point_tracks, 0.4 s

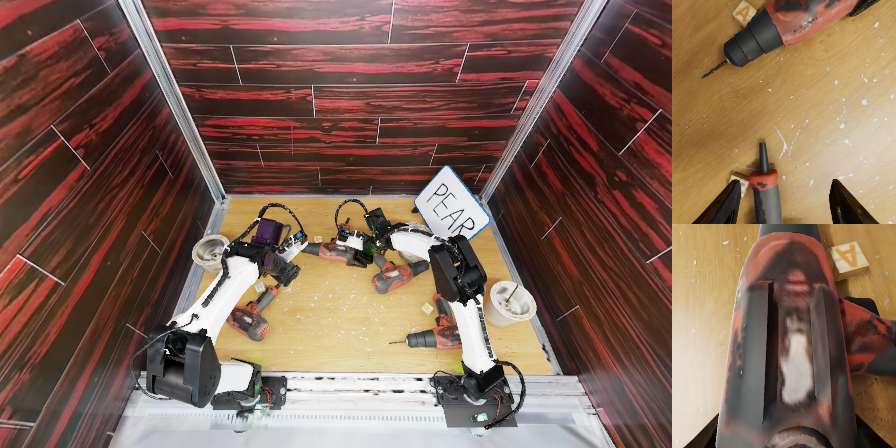R 54 114 1027, -61 38 69, 17 -79 59, 69. L -146 136 856, 19 27 94, 76 57 -32, 59. Camera 897, -1 -63 -78
0: (374.0, 244.2, 0.944)
1: (349.0, 265.9, 1.001)
2: (352.4, 245.1, 1.053)
10: (271.6, 263.3, 0.743)
11: (297.1, 277.1, 0.843)
12: (278.7, 261.0, 0.869)

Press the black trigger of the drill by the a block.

0: (373.5, 244.3, 0.945)
1: (349.2, 260.8, 1.014)
2: (351.1, 249.7, 1.041)
10: (271.5, 263.3, 0.743)
11: (297.2, 277.1, 0.843)
12: (278.7, 260.9, 0.869)
